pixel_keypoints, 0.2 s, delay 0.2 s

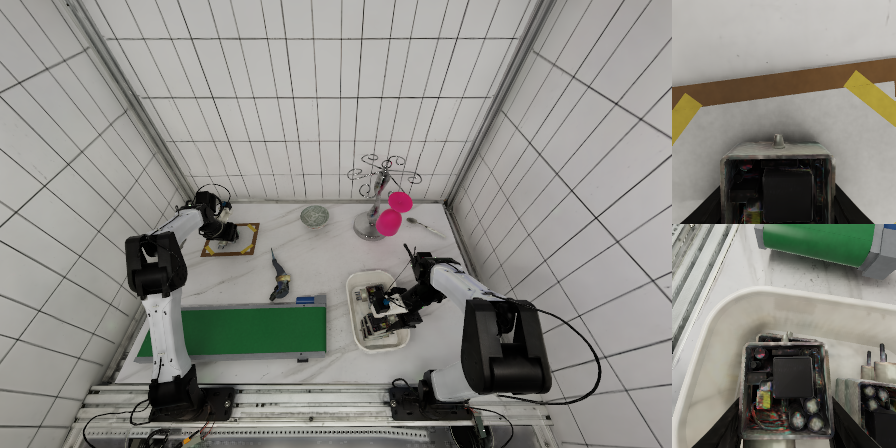R 145 275 714, -59 64 49, -28 -73 63, 59. L -429 51 983, 5 34 94, 100 6 -7, 59. Camera 800, 0 -65 -76

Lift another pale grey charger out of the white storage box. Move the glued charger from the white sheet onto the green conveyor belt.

R582607477554655486546622476 L375497477399514480383512479
